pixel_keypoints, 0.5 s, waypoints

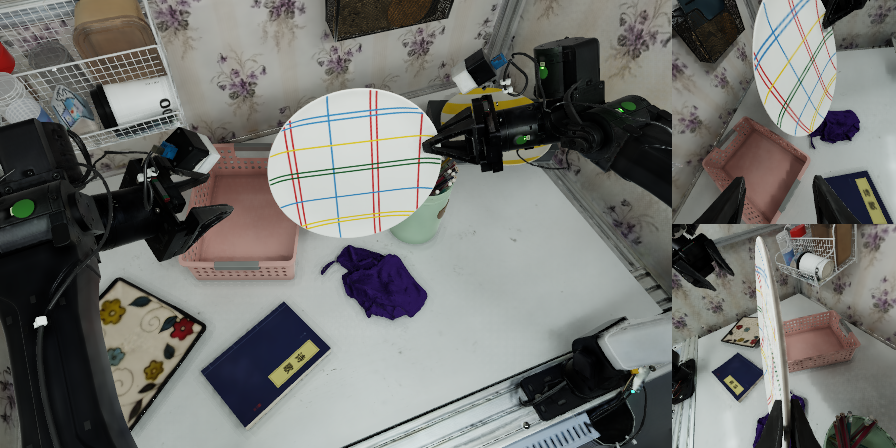R 138 -115 641, -95 13 29, 12 -70 71, 4. L -155 -35 556, 61 -24 75, 59 77 -23, 48. Camera 779, 0 -56 -83

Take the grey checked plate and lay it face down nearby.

R686371523602418521600406514 L320434554423471518412406522
